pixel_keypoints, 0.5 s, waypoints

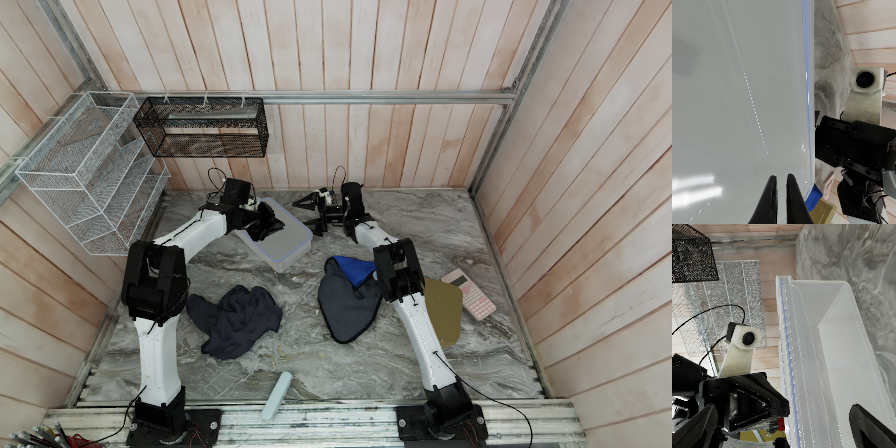R -117 -27 1051, -100 3 9, 8 68 73, 92. L -171 3 1017, 59 12 80, 57 -76 -31, 8. Camera 890, 0 -63 -78

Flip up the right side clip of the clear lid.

R500484495459466487465505498 L413496504446501506442509503
